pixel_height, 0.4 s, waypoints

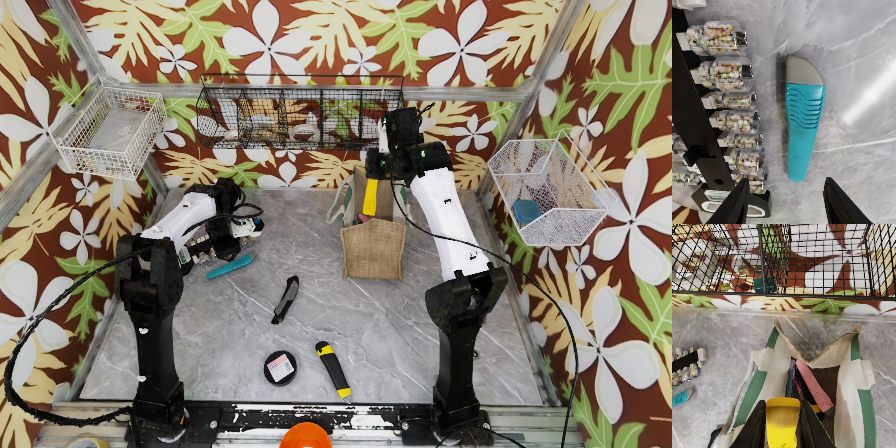R 101 557 628, -21 69 69, 98 17 13, 22. L -314 811 550, -12 99 5, 48 10 -87, 51. Camera 886, 0 78 63, 100 0 0

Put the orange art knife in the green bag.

R370193225486481487494 L226251074500500500501
